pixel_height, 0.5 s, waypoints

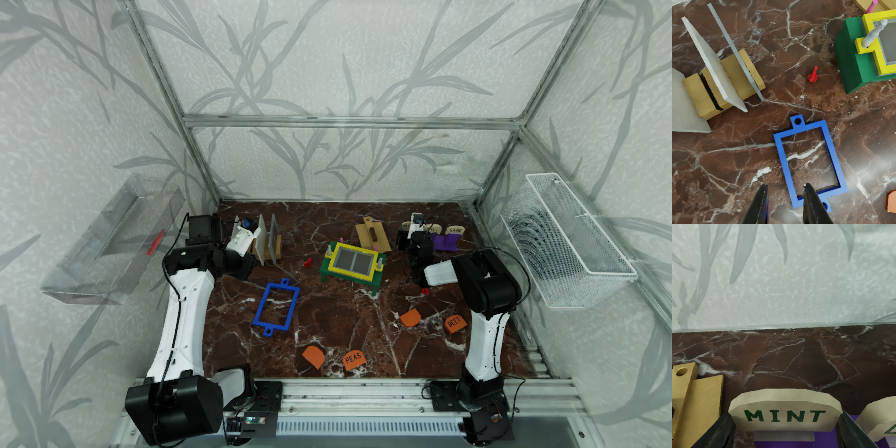R 281 791 635, 8 25 97, 100 -1 -8, 63. L -232 654 405, 25 82 51, 90 0 -44, 22. Camera 886, 1 77 64, 100 -1 0

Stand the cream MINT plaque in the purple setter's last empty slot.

R409231083500499500460 L251262233500500500501
